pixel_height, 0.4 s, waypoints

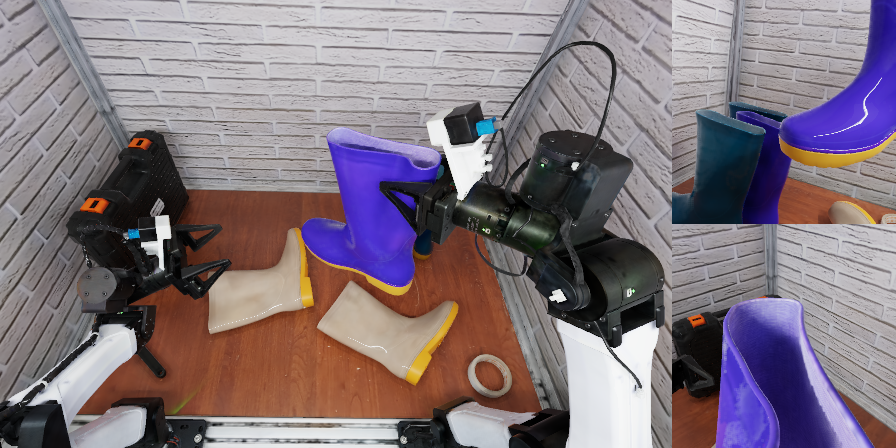R 96 306 334, -75 17 63, 64 -3 77, 51. L -201 528 376, 89 -22 40, 38 -13 -92, 94. Camera 868, 3 77 64, 100 -4 0

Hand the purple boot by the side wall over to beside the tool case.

R359196531498459498459 L222236428511532495500
